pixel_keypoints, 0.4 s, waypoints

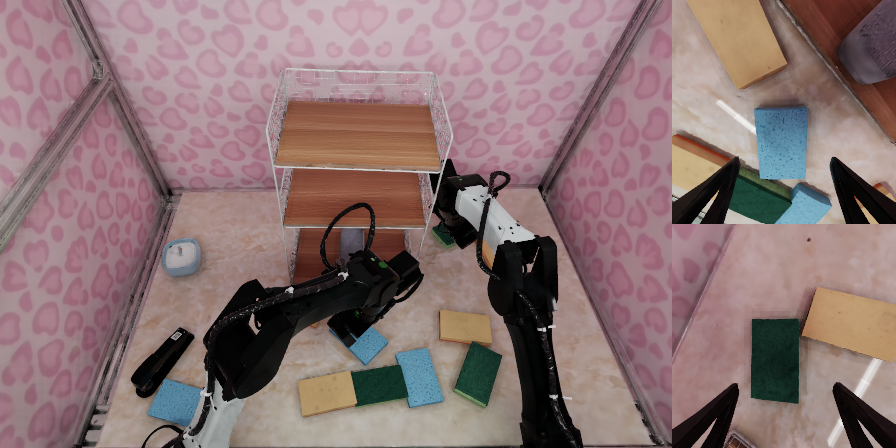R 323 8 1050, 37 31 88, 47 75 -46, 93. L 48 213 876, -12 47 87, 72 -57 40, 93. Camera 885, -1 -64 -77

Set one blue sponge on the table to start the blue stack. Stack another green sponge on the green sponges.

R618480506611477506638528501 L535623504542624504504676497
